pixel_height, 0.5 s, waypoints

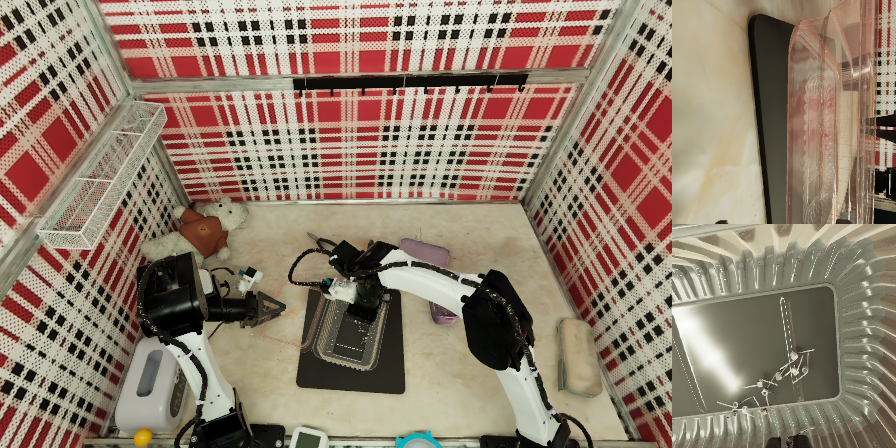R 47 829 424, -5 100 3, 41 -1 91, 7. L -176 850 452, 91 39 17, 41 -91 -11, 47. Camera 899, -2 75 66, 100 3 0

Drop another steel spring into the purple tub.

R377303115501504503498 L278311049500500500501
